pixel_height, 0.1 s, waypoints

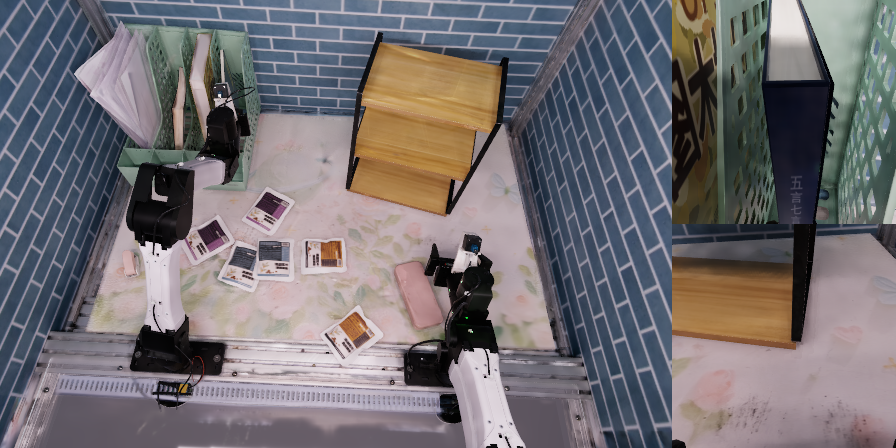R 301 859 406, 9 34 94, 99 2 -10, 89. L -265 810 803, -12 18 98, 99 0 13, 9. Camera 959, 2 87 48, 100 -3 0

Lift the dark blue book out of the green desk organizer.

R455251100 L225097206498510501491
